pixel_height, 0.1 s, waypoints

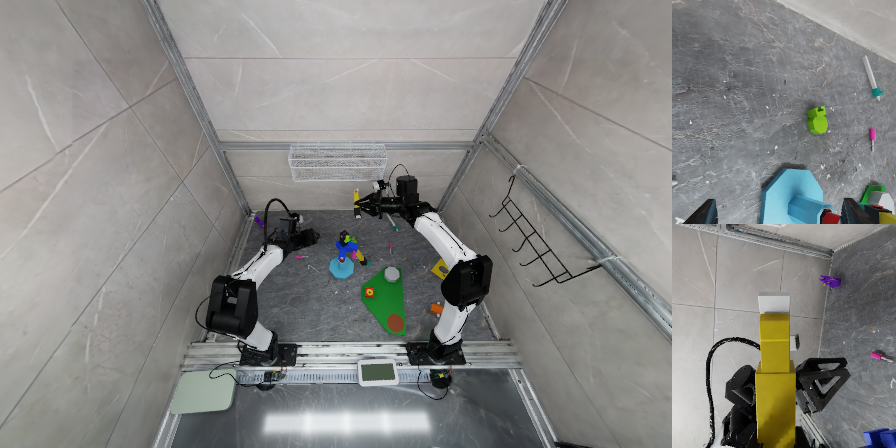R 90 556 569, -93 25 28, 29 95 11, 17. L -105 735 540, 46 65 61, 83 -55 -4, 67. Camera 910, 0 76 65, 100 0 0

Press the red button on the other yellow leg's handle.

R348207324480495503483 L313237184516514504501
